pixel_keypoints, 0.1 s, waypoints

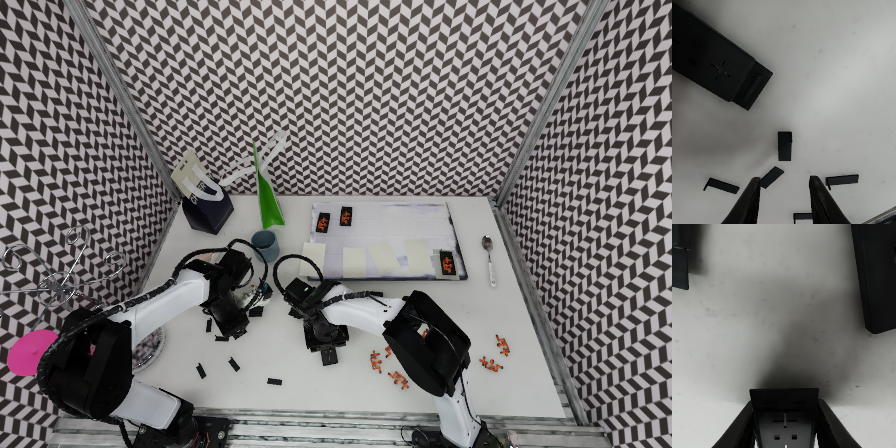R -23 308 869, 1 64 77, 98 -15 12, 38. L -257 262 866, 1 64 77, 59 61 -52, 37. Camera 881, -2 -64 -77

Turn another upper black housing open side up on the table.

R491651502483683501502677499 L388621501404664503396643498
